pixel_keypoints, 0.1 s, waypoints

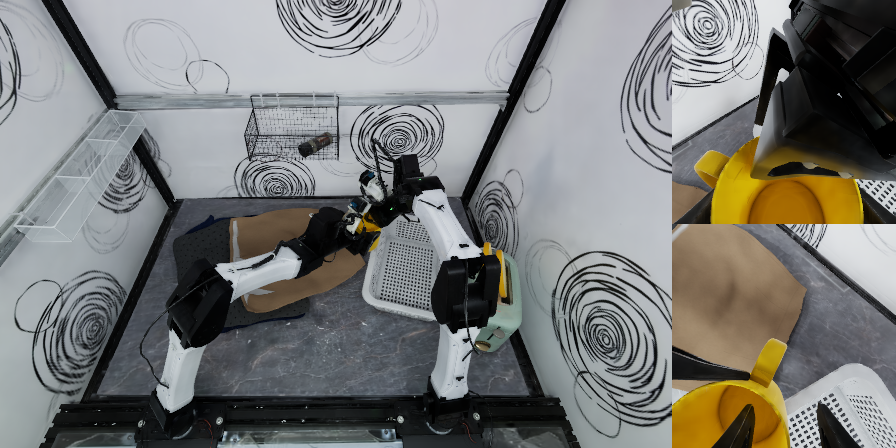R 108 -29 900, -44 20 88, 69 -55 47, 44. L 85 7 881, 70 -28 66, 67 56 -48, 79. Camera 881, 0 -65 -76

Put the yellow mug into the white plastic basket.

R562469499535488510539483487 L500523497537512509523495487
